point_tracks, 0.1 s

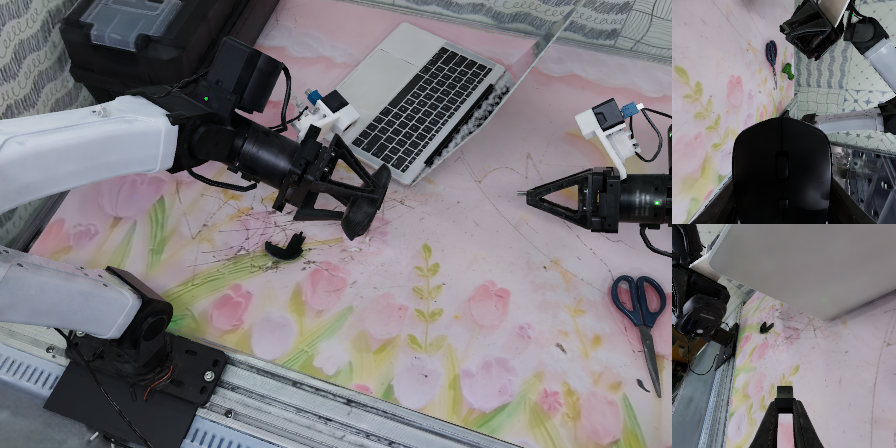R 251 -33 698, -91 -3 42, 42 -19 89, 13. L 28 -26 637, 90 42 11, 28 -38 -88, 57. Camera 699, -3 -52 -85
0: (649.5, 198.8, 0.648)
1: (537.6, 199.7, 0.684)
2: (540.2, 195.7, 0.713)
10: (263.8, 155.0, 0.624)
11: (372.5, 186.2, 0.603)
12: (350.6, 214.7, 0.671)

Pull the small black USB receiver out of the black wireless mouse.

0: (668.8, 203.1, 0.659)
1: (558.3, 211.9, 0.706)
2: (559.7, 206.4, 0.723)
10: (247.6, 165.3, 0.614)
11: (347.8, 218.0, 0.628)
12: (318.8, 231.9, 0.680)
